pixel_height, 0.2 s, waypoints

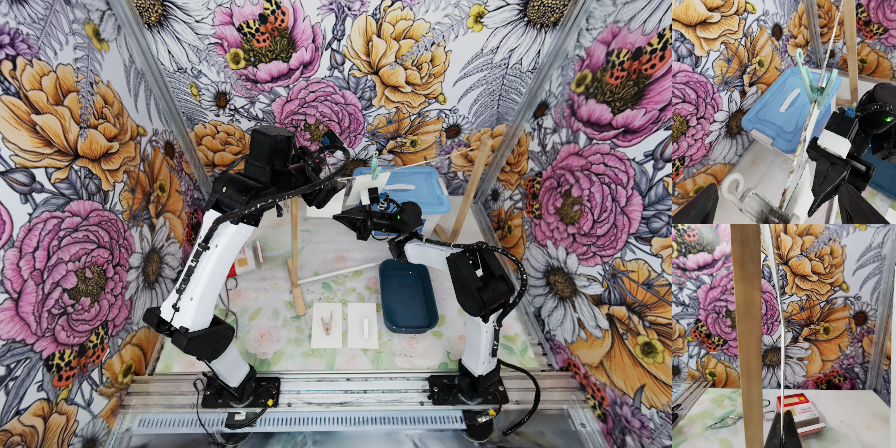R 5 577 520, -98 -20 -2, -1 -4 100, 1. L -11 413 500, 63 40 66, 58 32 -75, 76. Camera 882, 0 76 65, 100 0 0

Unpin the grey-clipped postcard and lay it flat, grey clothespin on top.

R338217305500500499499 L331174469500500500501
